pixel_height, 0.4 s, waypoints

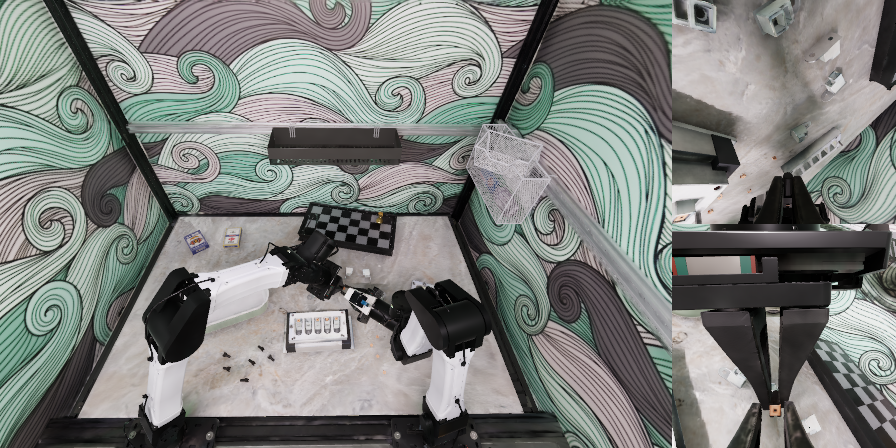R 38 746 453, -79 9 61, 50 -49 72, 16. L 18 744 468, 53 82 24, 48 -52 71, 7. Camera 854, 1 72 69, 100 -1 0

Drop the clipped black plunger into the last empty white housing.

R347290108500501500484 L339286108500502500493
